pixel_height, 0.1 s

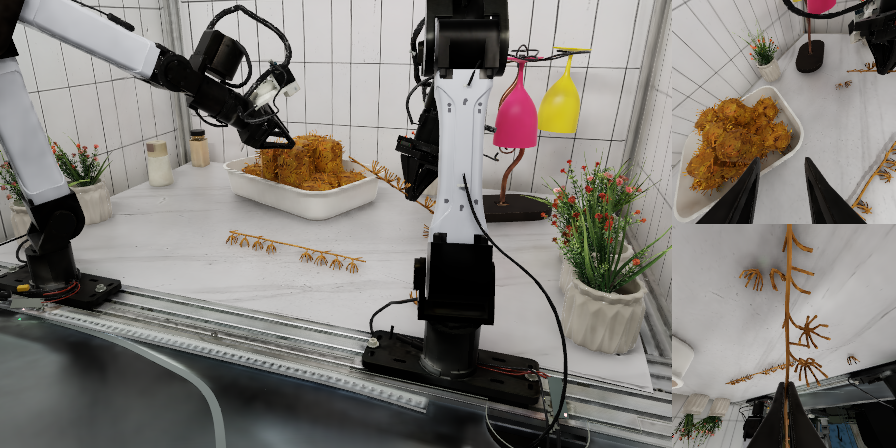R 132 273 825, -30 94 -16, 47 0 -88, 3. L -98 201 945, 73 54 43, 32 28 -90, 42. Camera 385, 0 37 93, 100 1 0

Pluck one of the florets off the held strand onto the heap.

R412194111478559492497 L297144177492520511499
